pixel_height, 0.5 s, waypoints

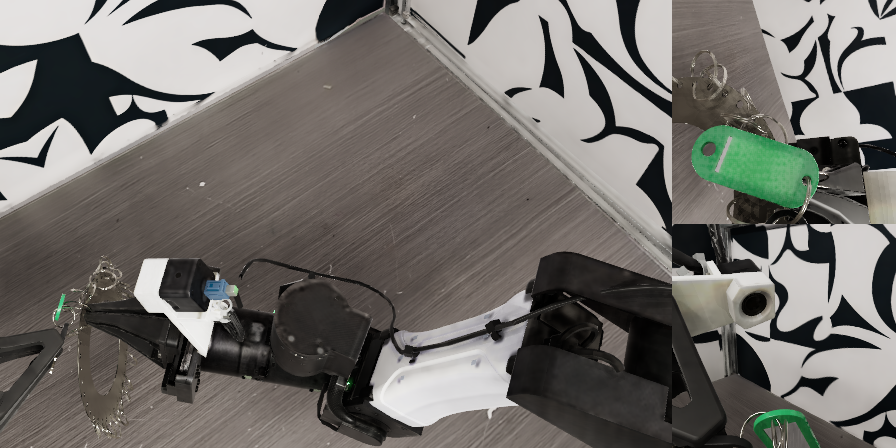R -197 531 221, -98 -17 13, 13 2 99, 3. L -238 522 189, 67 26 69, 40 -91 -5, 17. Camera 753, 0 86 50, 100 0 0

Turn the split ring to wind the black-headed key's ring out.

R100310235502500504497 L046350231499502499493
